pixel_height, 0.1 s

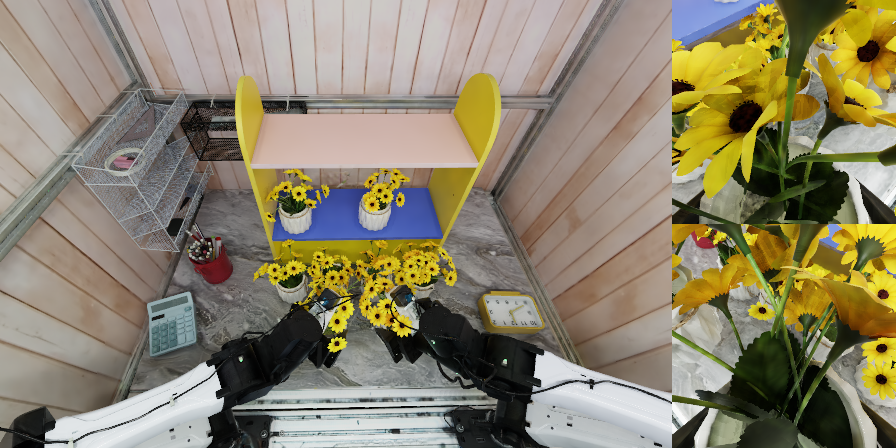R 132 638 248, -49 61 62, 76 -4 64, 90. L -17 642 244, 48 61 64, 78 4 -62, 88. Camera 802, 0 77 64, 100 0 0

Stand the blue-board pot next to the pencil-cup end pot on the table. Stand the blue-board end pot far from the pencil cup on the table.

R388320147507494512458 L333321146507507488459
